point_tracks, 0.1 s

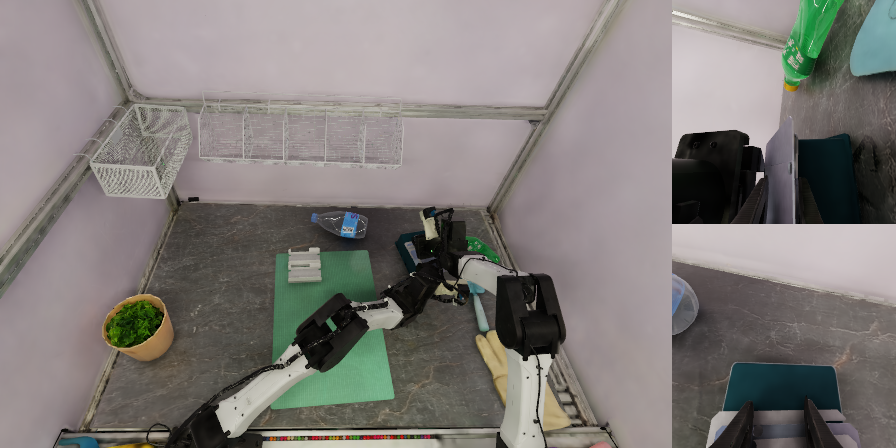R 265 48 1061, -26 -20 94, 96 -18 22, 37. L 297 125 1001, 52 -45 72, 3 86 51, 19. Camera 881, 6 -66 -75
0: (440.5, 249.4, 0.948)
1: (411.4, 240.8, 1.055)
2: (427.6, 237.4, 1.068)
10: (421.7, 289.4, 0.914)
11: (434.5, 270.9, 1.011)
12: (436.1, 260.4, 0.991)

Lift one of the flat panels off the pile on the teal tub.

0: (441.1, 249.9, 0.947)
1: (412.1, 241.5, 1.054)
2: (428.1, 238.3, 1.067)
10: (421.7, 289.4, 0.914)
11: (434.5, 270.8, 1.011)
12: (436.0, 260.5, 0.991)
